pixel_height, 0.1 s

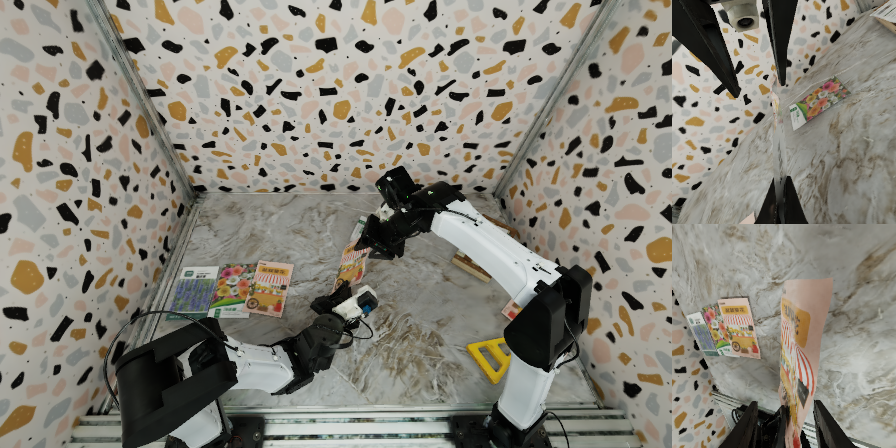R 79 591 410, -48 87 13, 84 49 -21, 40. L 33 641 339, 33 15 93, 70 63 -34, 3. Camera 795, 1 77 64, 100 -1 0

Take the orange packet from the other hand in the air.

R366252200498500499501 L346285160502500496497
